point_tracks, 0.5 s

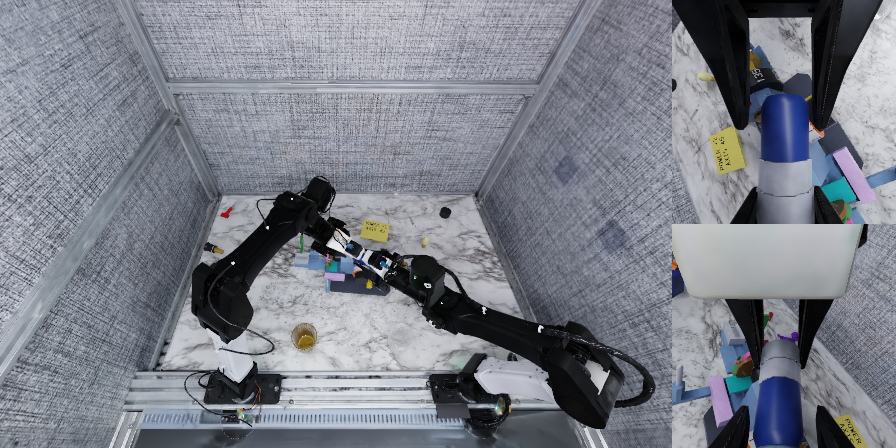R 80 97 771, -75 -38 54, 52 -84 14, 42. L 28 71 789, 59 48 65, -52 84 -15, 33. Camera 878, 0 -63 -78
0: (403.2, 280.1, 0.705)
1: (359.2, 268.7, 0.766)
2: (370.6, 249.4, 0.775)
10: (318.9, 229.1, 0.712)
11: (340.9, 257.0, 0.786)
12: (350.6, 241.1, 0.793)

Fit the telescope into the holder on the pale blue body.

0: (412.9, 285.2, 0.692)
1: (367.4, 273.1, 0.753)
2: (379.0, 253.5, 0.762)
10: (319.1, 229.0, 0.712)
11: (342.3, 254.9, 0.786)
12: (349.5, 243.1, 0.792)
